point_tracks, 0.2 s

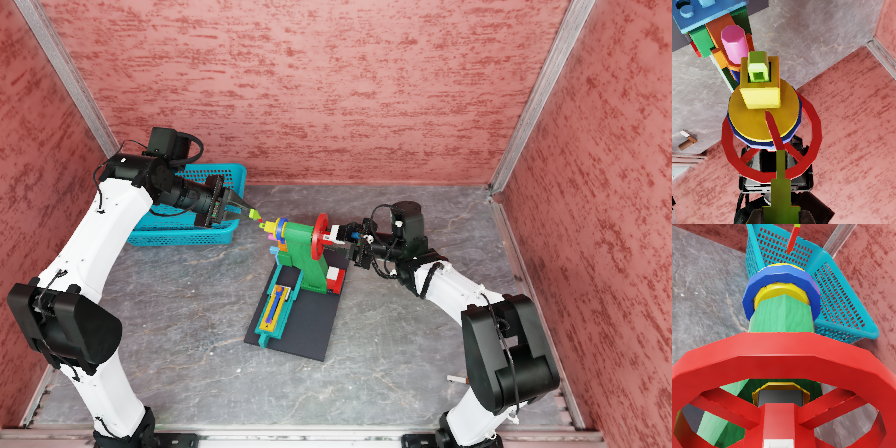R -9 33 837, -90 -12 41, 20 -97 15, 28. L -183 -22 784, 75 25 61, 22 -97 13, 16. Camera 882, 1 -63 -78
0: (384.0, 247.2, 0.788)
1: (329.5, 249.8, 0.834)
2: (333.9, 228.5, 0.841)
10: (189.2, 195.8, 0.711)
11: (249.1, 204.6, 0.786)
12: (244.7, 221.6, 0.781)

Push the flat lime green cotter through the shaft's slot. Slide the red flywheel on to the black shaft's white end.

0: (382.5, 247.3, 0.787)
1: (328.4, 248.1, 0.834)
2: (332.4, 229.3, 0.840)
10: (193.7, 197.7, 0.728)
11: (251.3, 208.8, 0.803)
12: (247.7, 222.6, 0.798)
